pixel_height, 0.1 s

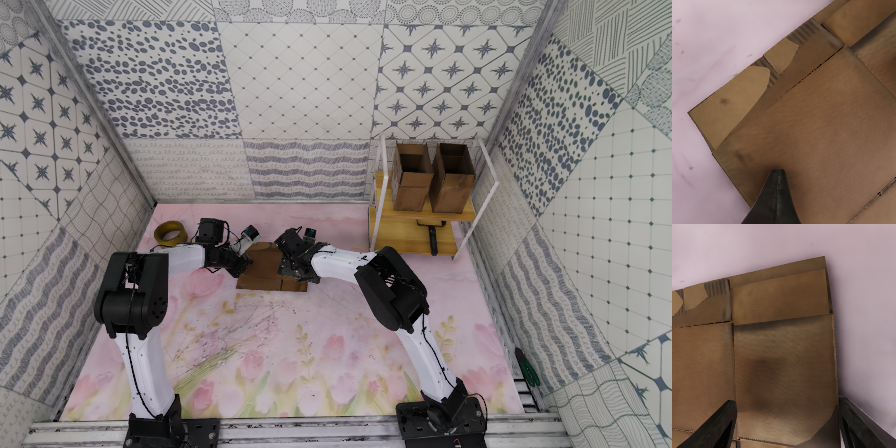R -93 864 550, -19 86 47, 96 27 -10, 71. L -251 870 579, 41 80 44, 72 1 -69, 0. Camera 888, 2 76 65, 100 -2 0

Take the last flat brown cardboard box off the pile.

R291265051493490535499 L249262017497500501500
